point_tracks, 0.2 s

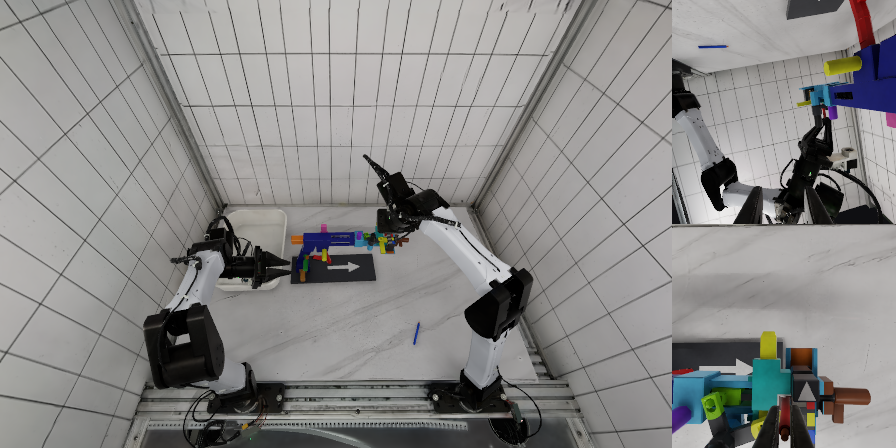R 161 3 835, -5 15 99, 100 1 5, 6. L -141 123 765, 92 7 37, -13 -86 49, 21. Camera 893, 0 -65 -76
0: (399.7, 218.1, 0.717)
1: (384.4, 225.0, 0.834)
2: (392.8, 225.0, 0.836)
10: (240.9, 267.0, 0.720)
11: (285.7, 260.9, 0.775)
12: (286.3, 274.6, 0.755)

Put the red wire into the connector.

0: (399.2, 218.9, 0.720)
1: (384.9, 225.6, 0.838)
2: (391.3, 225.7, 0.839)
10: (240.9, 267.1, 0.720)
11: (285.7, 260.9, 0.775)
12: (286.3, 274.7, 0.755)
